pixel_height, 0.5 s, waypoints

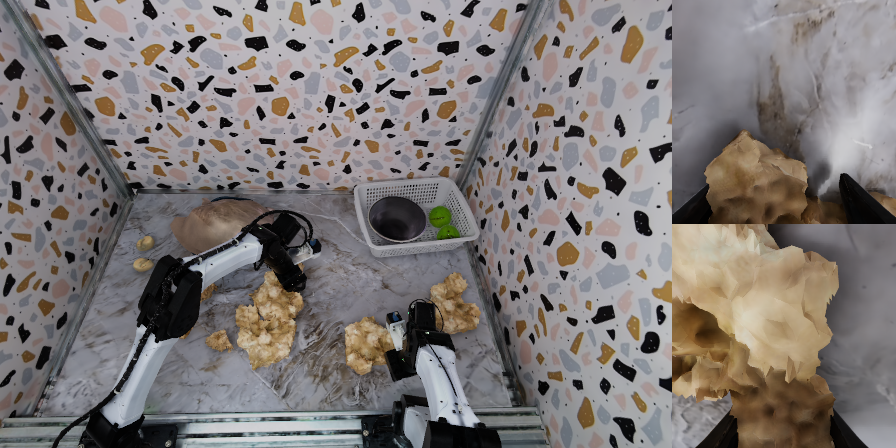R 198 909 288, -5 99 16, 95 0 30, 50. L -85 909 536, 32 94 12, 51 -6 -86, 80. Camera 930, 3 78 63, 100 -4 0

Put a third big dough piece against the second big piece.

R382317080509493504457 L289269051498500502501
